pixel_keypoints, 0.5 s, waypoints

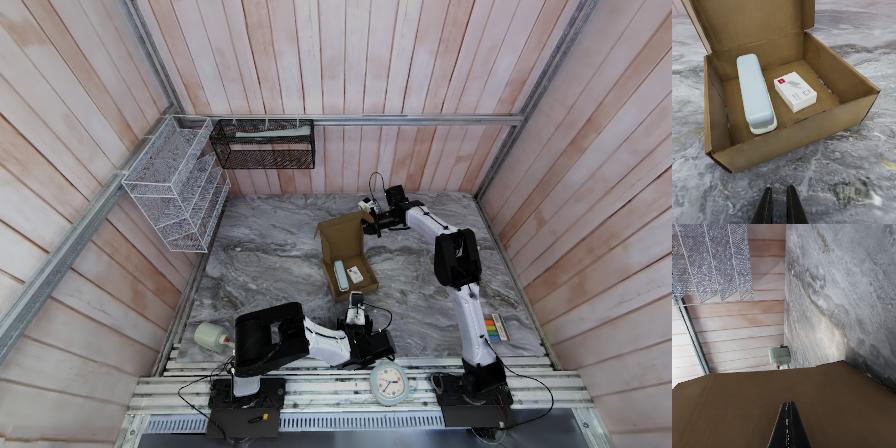R 60 17 956, -96 27 10, 25 59 77, 0. L 51 265 859, -1 -42 91, 100 5 4, 10. Camera 878, -1 -64 -77

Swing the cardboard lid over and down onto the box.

R550493501517505501518510500 L522672517524625510517625511
